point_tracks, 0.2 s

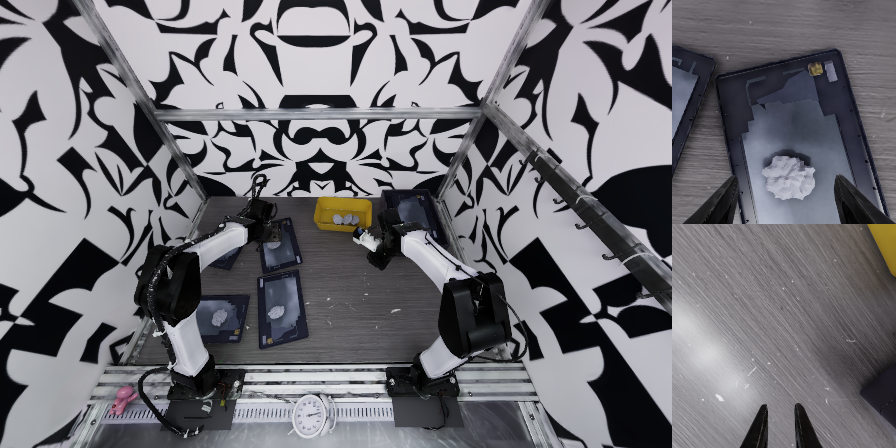R 131 125 799, -24 42 88, 61 -64 47, 20. L -260 42 892, -5 12 99, 100 -7 6, 70. Camera 801, 1 -62 -78
0: (388.4, 248.6, 0.694)
1: (370.3, 263.8, 0.789)
2: (376.3, 255.6, 0.808)
10: (261.2, 232.0, 0.773)
11: (281.4, 233.8, 0.895)
12: (258.1, 235.5, 0.890)

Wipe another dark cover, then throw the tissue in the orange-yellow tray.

0: (387.1, 247.0, 0.693)
1: (369.0, 260.6, 0.793)
2: (375.6, 252.4, 0.810)
10: (262.0, 233.2, 0.776)
11: (281.6, 236.3, 0.898)
12: (258.2, 238.1, 0.891)
